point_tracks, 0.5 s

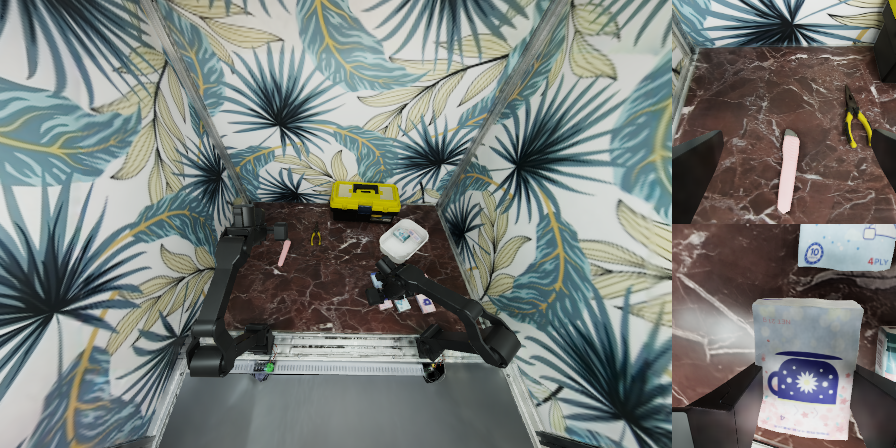R 196 308 818, -15 60 78, 96 -9 26, 43. L -259 12 755, 3 -21 98, 100 1 -2, 86. Camera 891, 1 -61 -79
0: (394.9, 288.8, 0.724)
1: (376.8, 300.4, 0.810)
2: (390.6, 297.5, 0.827)
10: (254.1, 235.4, 0.638)
11: (281.5, 227.2, 0.754)
12: (253.8, 226.9, 0.756)

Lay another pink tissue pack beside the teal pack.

0: (394.2, 290.1, 0.733)
1: (376.4, 301.6, 0.819)
2: (389.8, 298.7, 0.835)
10: (254.1, 235.5, 0.638)
11: (281.6, 227.2, 0.754)
12: (253.9, 226.9, 0.756)
